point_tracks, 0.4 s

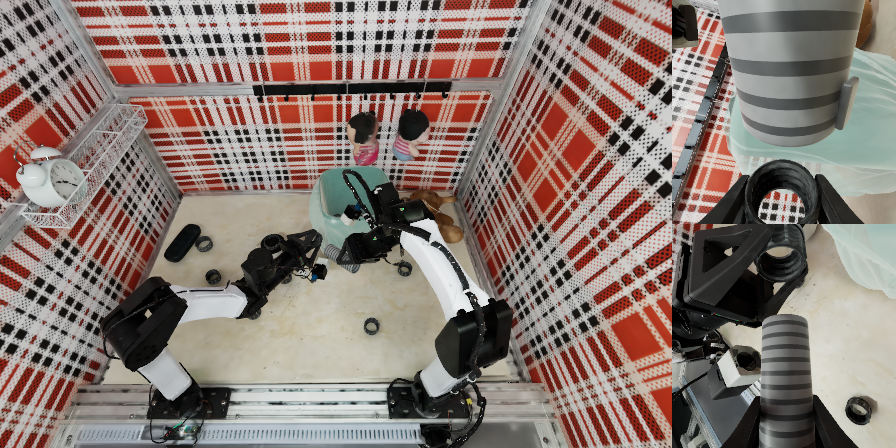R 25 91 763, -63 46 62, 71 2 70, 35. L -61 43 845, 67 -57 47, 19 74 64, 44. Camera 890, -2 -63 -78
0: (380.2, 239.6, 0.688)
1: (338.3, 260.6, 0.743)
2: (353.3, 259.3, 0.782)
10: (282.2, 266.6, 0.789)
11: (316.9, 247.1, 0.866)
12: (311.6, 230.9, 0.825)

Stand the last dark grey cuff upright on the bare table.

0: (387.0, 226.7, 0.649)
1: (347.1, 242.1, 0.727)
2: (352.8, 241.4, 0.741)
10: (271.0, 261.8, 0.812)
11: (302.5, 236.8, 0.877)
12: (299.8, 231.5, 0.866)
